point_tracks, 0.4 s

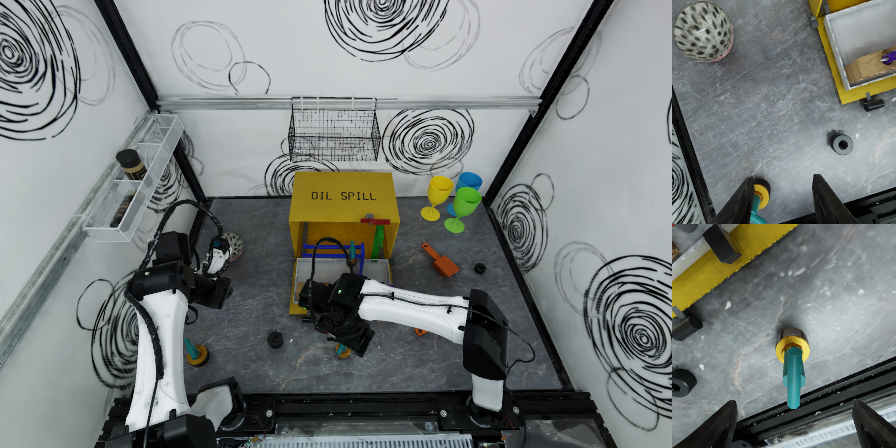R 20 292 775, -1 63 77, 87 39 -31, 85. L -283 160 743, 10 25 96, 95 26 -16, 42. Camera 901, 1 -64 -77
0: (345.5, 320.2, 0.682)
1: (326.1, 328.3, 0.792)
2: (362.3, 349.3, 0.759)
10: (193.2, 286.8, 0.627)
11: (231.6, 293.2, 0.738)
12: (208.9, 285.7, 0.748)

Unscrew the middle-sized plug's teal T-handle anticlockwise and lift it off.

0: (345.5, 320.2, 0.682)
1: (326.0, 328.2, 0.792)
2: (362.4, 349.4, 0.759)
10: (193.2, 284.4, 0.625)
11: (233.6, 289.9, 0.735)
12: (211.4, 282.3, 0.747)
